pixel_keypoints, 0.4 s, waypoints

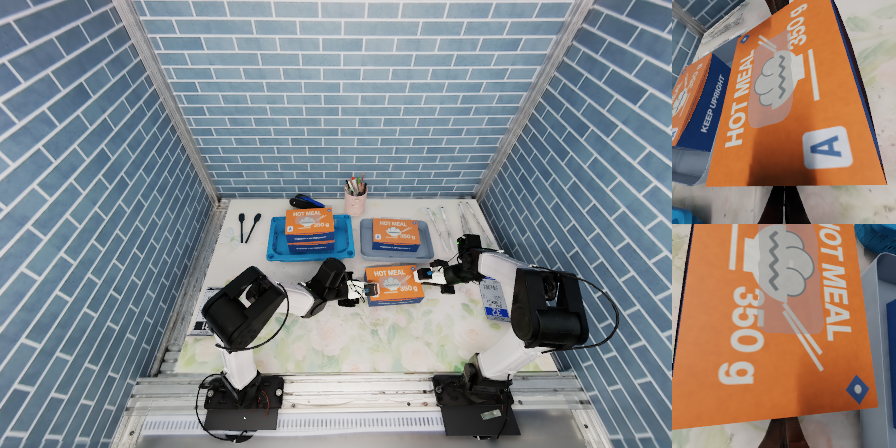R 282 192 903, -65 35 68, -7 -91 40, 0. L 92 204 890, 76 6 65, 5 99 -15, 0. Camera 876, 1 -65 -76

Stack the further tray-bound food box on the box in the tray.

R618573492584590490583581490 L502595488531593486531584486
